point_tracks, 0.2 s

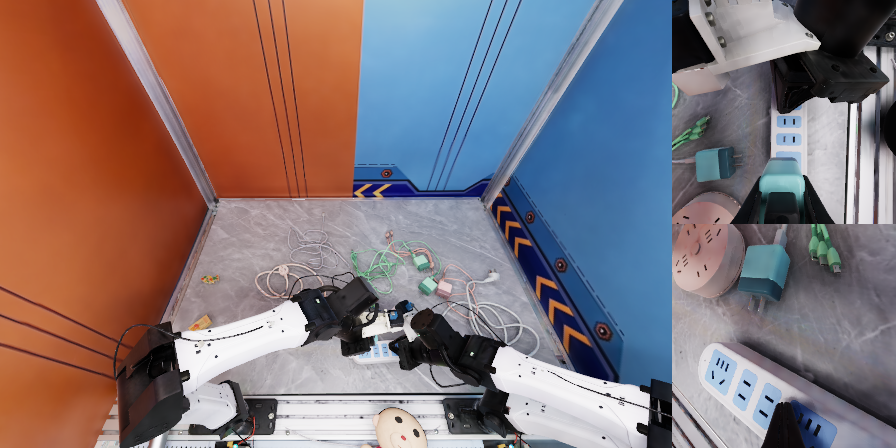R 154 329 704, -53 30 79, 82 -7 57, 0. L 81 277 641, 52 52 68, 8 76 -64, 25. Camera 793, 0 -65 -76
0: (429.7, 350.2, 0.608)
1: (390.7, 347.7, 0.698)
2: (395.9, 345.2, 0.709)
10: (345.0, 324.7, 0.559)
11: (370.9, 347.2, 0.626)
12: (367.9, 327.9, 0.655)

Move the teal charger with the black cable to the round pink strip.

0: (433.3, 355.8, 0.612)
1: (396.5, 356.2, 0.702)
2: (401.7, 353.7, 0.713)
10: (344.4, 325.5, 0.561)
11: (369.1, 342.3, 0.636)
12: (367.8, 333.8, 0.649)
